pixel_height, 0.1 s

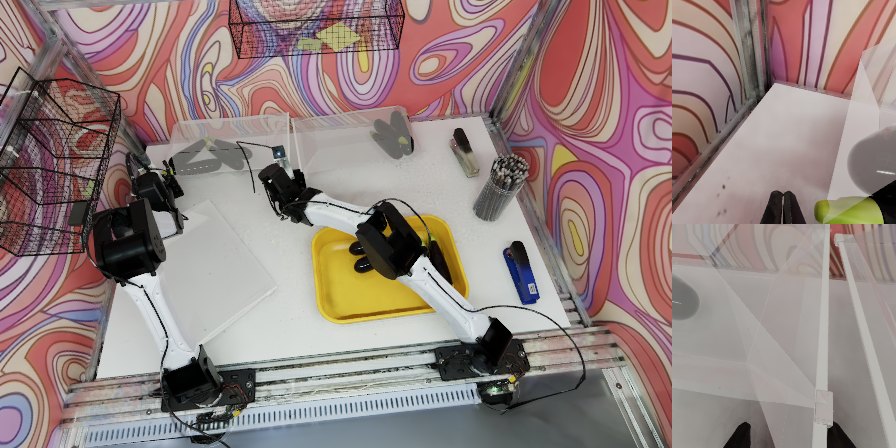R -169 827 647, -20 47 86, 97 -1 23, 43. L -535 817 640, -44 29 85, 89 0 46, 0. Camera 865, -2 86 50, 100 3 0

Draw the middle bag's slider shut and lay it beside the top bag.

R283171050501491502501 L161176049500507501500
